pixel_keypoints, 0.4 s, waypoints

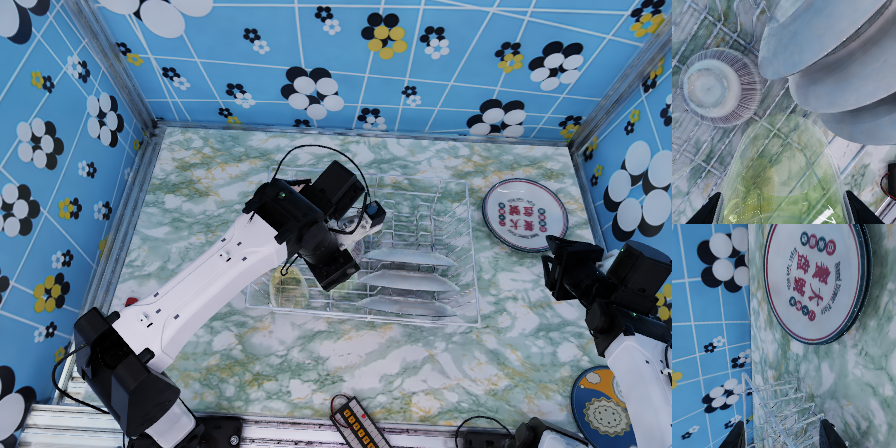R 407 49 769, -8 -44 89, 4 89 45, 41. L -4 66 712, 24 34 91, 53 74 -41, 69. Camera 865, 1 -47 -88

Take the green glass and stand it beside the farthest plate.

R738622492688538473682581485 L448543457504577450492541435
